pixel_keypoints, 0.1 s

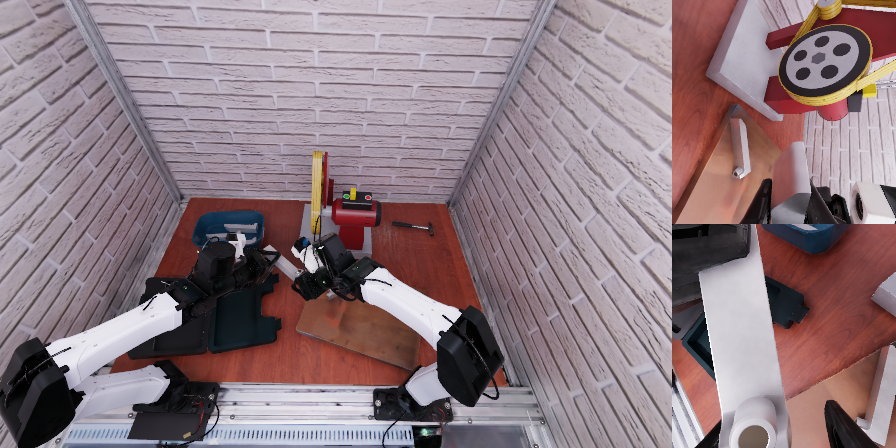R -90 160 798, -64 25 73, 64 -37 68, 54. L -167 95 790, 60 -24 76, 46 -68 -57, 19. Camera 887, 3 -65 -76

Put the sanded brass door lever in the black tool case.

R501581507469597522487580509 L397582515435557528432563512
